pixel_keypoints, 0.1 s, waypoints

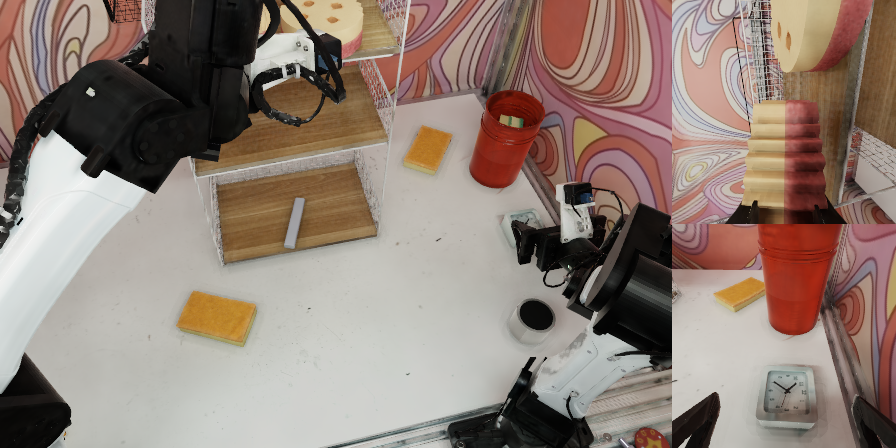R 361 -3 875, -19 -51 84, 98 -17 12, 95. L -118 -202 540, -11 -60 79, 1 79 61, 28. Camera 789, -1 -59 -81

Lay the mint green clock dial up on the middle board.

R744557514672508512734490513 L384271513393226495390197527
